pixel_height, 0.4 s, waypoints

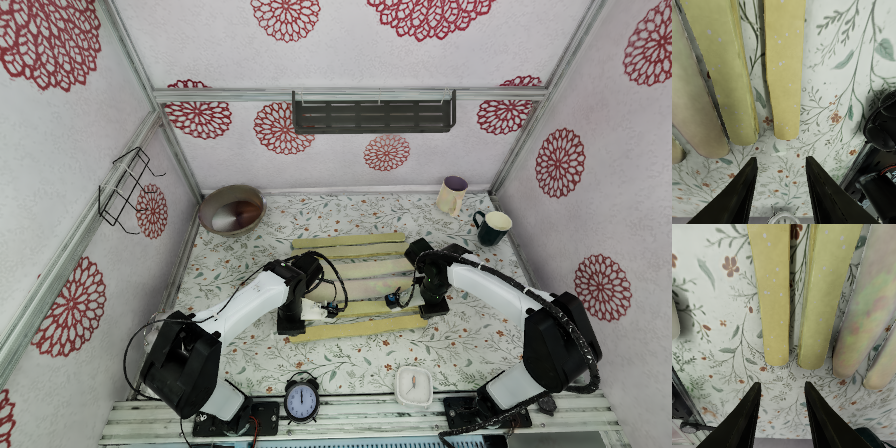R 244 815 367, 2 100 1, -13 -1 99, 46. L -112 815 321, -4 100 -1, 7 -1 -100, 47. Camera 892, 0 77 63, 100 0 0

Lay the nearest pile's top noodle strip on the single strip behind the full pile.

R423315058498503501501 L295330058499495497501
